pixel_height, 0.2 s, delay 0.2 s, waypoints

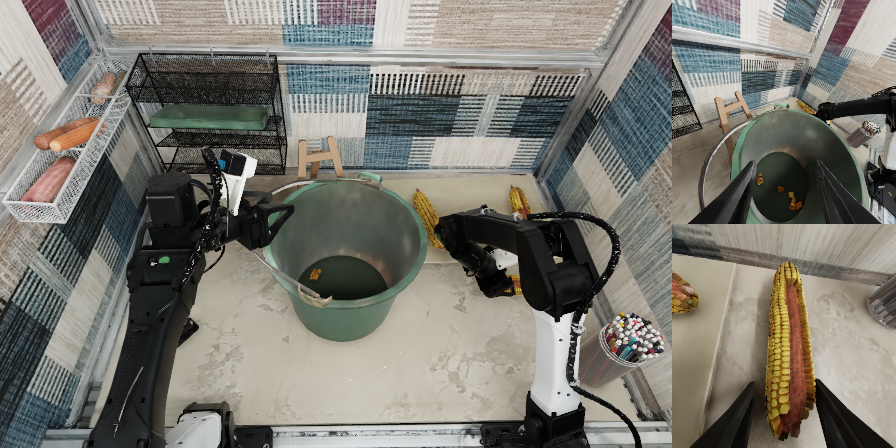R 416 853 496, 72 69 -5, 7 -14 -99, 61. L -98 532 460, 73 24 64, 68 -26 -68, 59. Camera 885, 1 79 62, 100 -1 0

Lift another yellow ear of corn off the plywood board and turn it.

R505284030499501502495 L276205353501500500500
